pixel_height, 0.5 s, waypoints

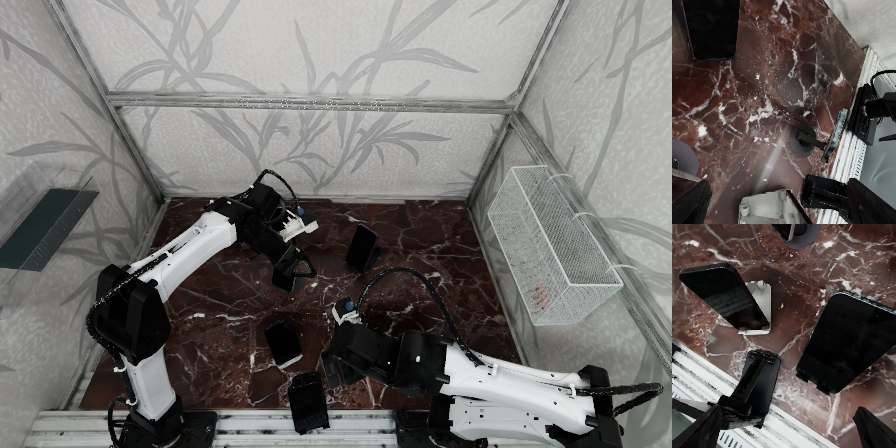R 33 706 235, -39 83 40, 87 19 45, 94. L -63 683 436, 68 73 -8, 45 -49 -75, 95. Camera 886, 2 77 64, 100 -2 0

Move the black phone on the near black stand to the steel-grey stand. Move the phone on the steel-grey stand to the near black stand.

R326372186493519485501 L316284188485539483501
